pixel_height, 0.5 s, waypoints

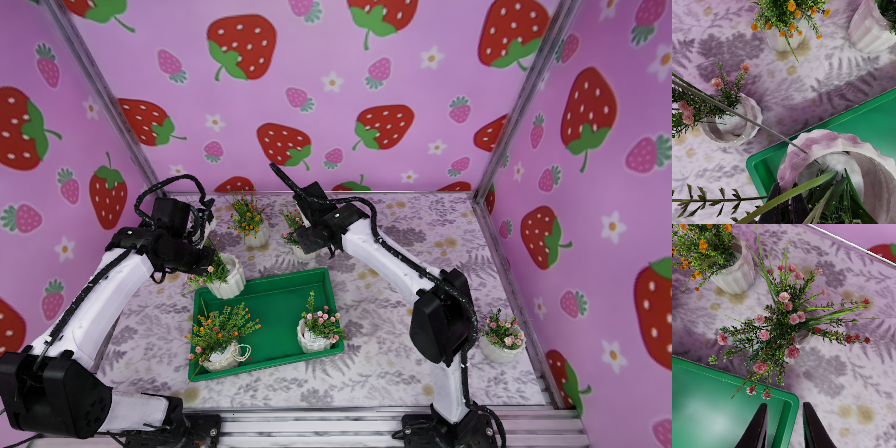R -61 686 528, -26 81 52, 88 -1 47, 25. L -317 690 452, 10 90 43, 97 1 -24, 9. Camera 887, 0 77 64, 100 0 0

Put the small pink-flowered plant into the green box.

R313218191511510505501 L193278194505492499491
